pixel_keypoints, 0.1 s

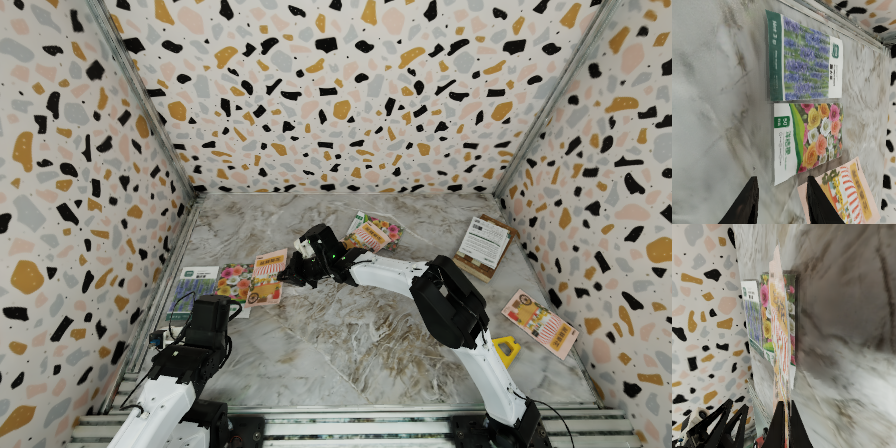R -150 147 811, -86 31 42, 52 56 65, 3. L -298 241 709, -36 3 93, -1 -100 3, 34. Camera 795, 1 -64 -77

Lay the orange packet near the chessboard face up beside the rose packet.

R482573531442584522450591532 L375675500377631500377668500
